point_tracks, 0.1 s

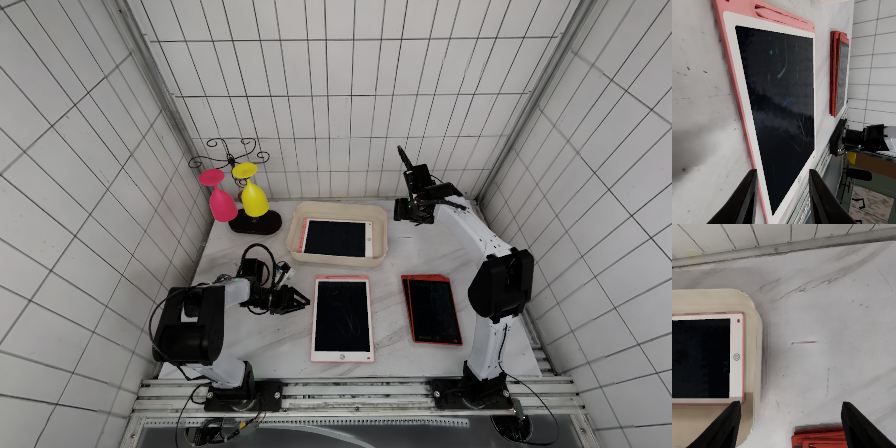R 240 -29 915, 2 15 99, 99 10 -3, 71. L -101 248 869, 86 27 44, 52 -47 -72, 34. Camera 892, -1 -63 -77
0: (419.5, 207.6, 0.796)
1: (395.5, 213.9, 0.916)
2: (423.4, 216.5, 0.913)
10: (266.2, 297.9, 0.816)
11: (307.4, 301.5, 0.850)
12: (299.8, 306.1, 0.888)

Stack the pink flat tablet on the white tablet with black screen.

0: (419.5, 207.7, 0.796)
1: (395.6, 213.9, 0.916)
2: (423.3, 216.5, 0.913)
10: (266.0, 301.7, 0.816)
11: (307.5, 306.0, 0.841)
12: (300.6, 312.4, 0.878)
